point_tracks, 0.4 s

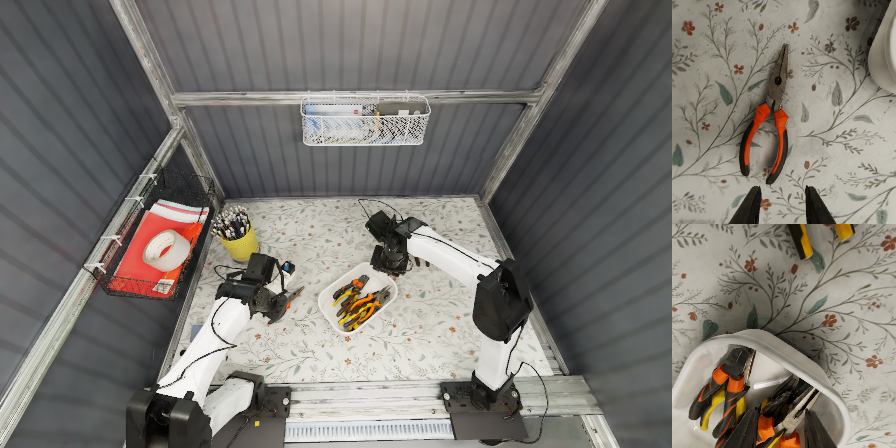R 153 147 869, -4 51 86, 94 30 -13, 29. L -171 232 800, 12 35 93, 86 42 -27, 26. Camera 884, -1 -62 -78
0: (392.4, 254.7, 0.766)
1: (376.7, 267.9, 0.872)
2: (391.5, 272.8, 0.866)
10: (262.2, 299.6, 0.688)
11: (283.8, 307.5, 0.793)
12: (271.0, 299.5, 0.806)

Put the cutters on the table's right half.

0: (371.8, 262.9, 0.745)
1: (363.1, 274.4, 0.855)
2: (377.8, 281.0, 0.841)
10: (262.2, 299.7, 0.688)
11: (283.9, 307.6, 0.793)
12: (270.9, 299.5, 0.806)
